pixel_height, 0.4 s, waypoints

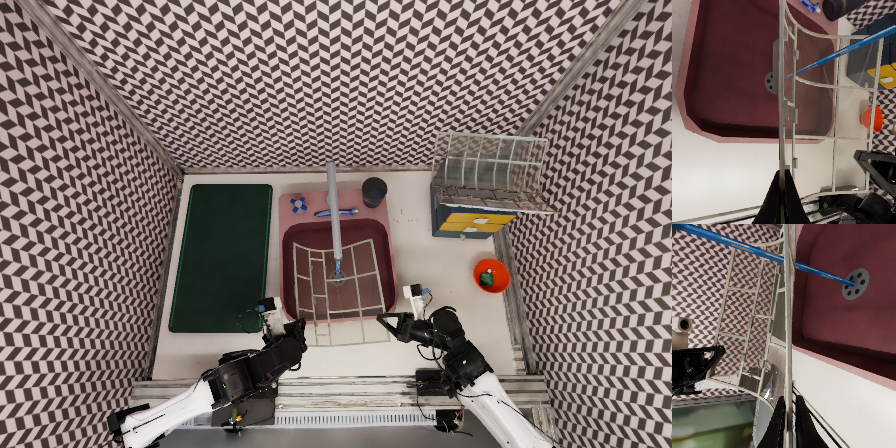R 118 964 85, -88 35 32, 41 90 14, 5. L -92 913 69, 39 71 59, 80 -58 16, 1. Camera 1150, 0 94 35, 100 0 0

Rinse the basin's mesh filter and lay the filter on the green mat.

R383326183496499498495 L302331233499498499499
